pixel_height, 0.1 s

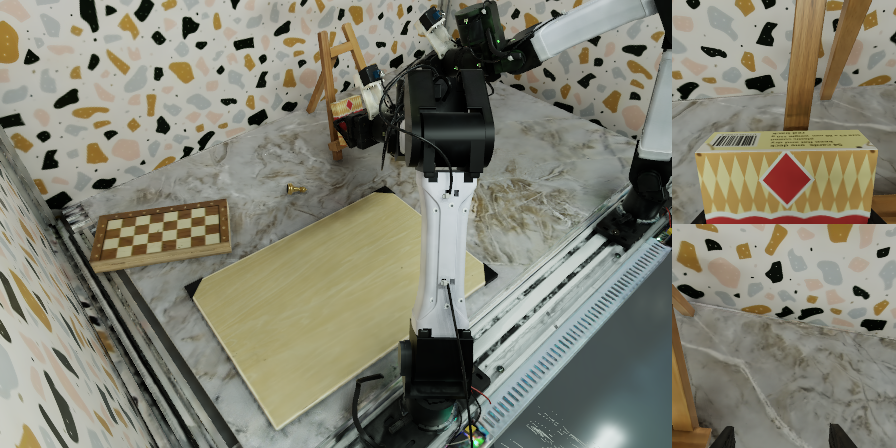R 189 469 987, -55 40 73, 72 -21 66, 50. L 31 522 848, -62 27 74, 78 6 63, 66. Camera 637, 0 70 72, 100 0 0

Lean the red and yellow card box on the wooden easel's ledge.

R421066168500500500501 L350104146512500502494
